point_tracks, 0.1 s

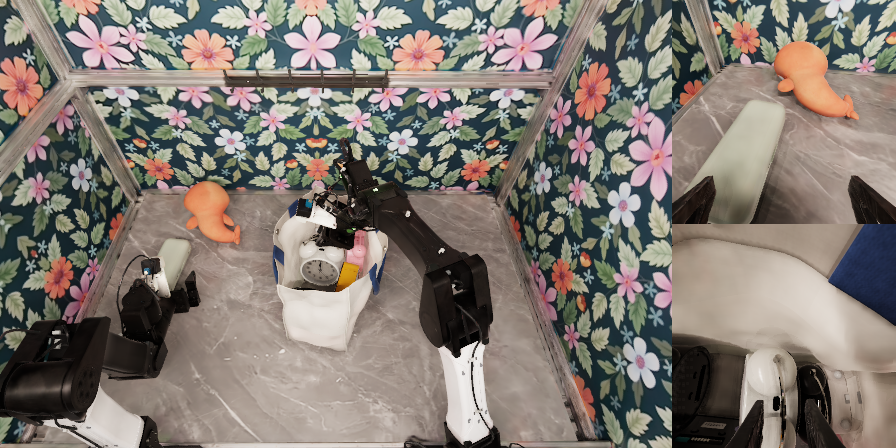R -35 31 927, -60 35 72, 11 -85 51, 29. L -393 129 939, -10 -55 83, 99 -8 7, 92. Camera 900, 0 -64 -77
0: (353.4, 218.6, 0.841)
1: (320.0, 246.2, 0.915)
2: (322.7, 228.0, 0.940)
10: (158.6, 315.0, 0.839)
11: (196.1, 275.7, 0.943)
12: (148.1, 280.1, 0.935)

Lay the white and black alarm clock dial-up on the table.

0: (352.4, 221.8, 0.849)
1: (319.7, 249.4, 0.922)
2: (322.4, 231.3, 0.948)
10: (158.6, 314.9, 0.839)
11: (196.1, 275.7, 0.943)
12: (148.1, 280.0, 0.935)
